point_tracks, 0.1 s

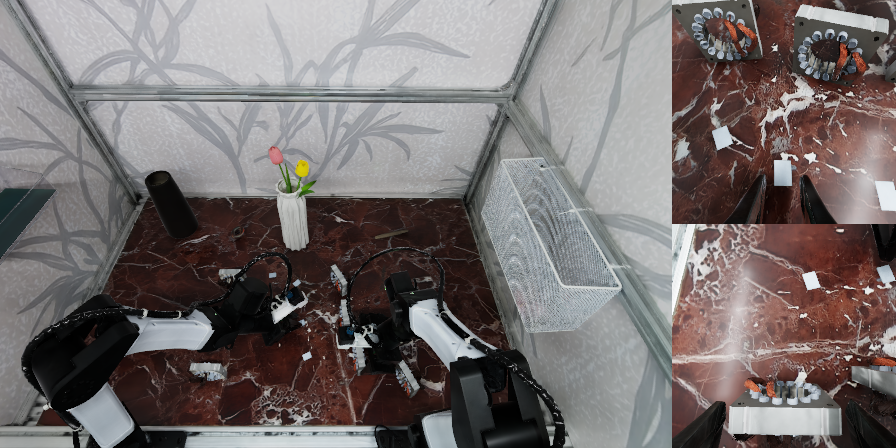R 60 300 803, -54 60 59, -14 -76 64, 87. L -105 247 880, 66 21 72, 42 70 -58, 26. Camera 867, 1 -64 -76
0: (395.1, 331.2, 0.732)
1: (366.4, 376.3, 0.769)
2: (357.7, 330.4, 0.837)
10: (256.1, 320.5, 0.793)
11: (298.1, 328.5, 0.867)
12: (291.8, 313.1, 0.893)

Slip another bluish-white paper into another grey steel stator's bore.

0: (395.0, 331.4, 0.732)
1: (366.3, 376.5, 0.768)
2: (357.6, 330.4, 0.837)
10: (257.5, 322.3, 0.802)
11: (299.1, 329.5, 0.876)
12: (292.8, 314.5, 0.902)
